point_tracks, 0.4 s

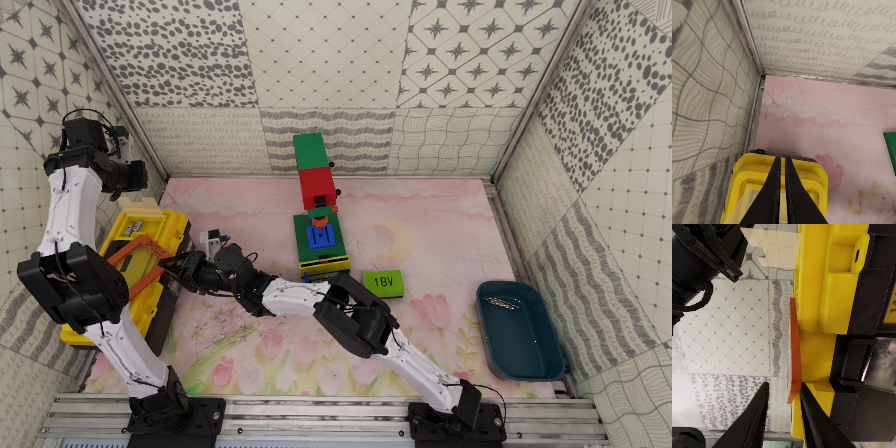R -385 99 792, -98 -17 10, -2 59 81, 33. L -495 -110 875, -7 -1 100, 99 -10 7, 6. Camera 883, 0 -60 -80
0: (217.5, 276.7, 0.781)
1: (163.4, 261.3, 0.771)
2: (171.9, 272.6, 0.813)
10: (112.7, 174.4, 0.755)
11: (145.4, 180.1, 0.876)
12: (134.8, 180.9, 0.874)

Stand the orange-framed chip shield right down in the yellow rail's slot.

0: (212.4, 277.5, 0.785)
1: (158.9, 262.6, 0.778)
2: (168.2, 274.0, 0.821)
10: (112.7, 174.4, 0.755)
11: (145.2, 180.1, 0.876)
12: (135.0, 180.9, 0.874)
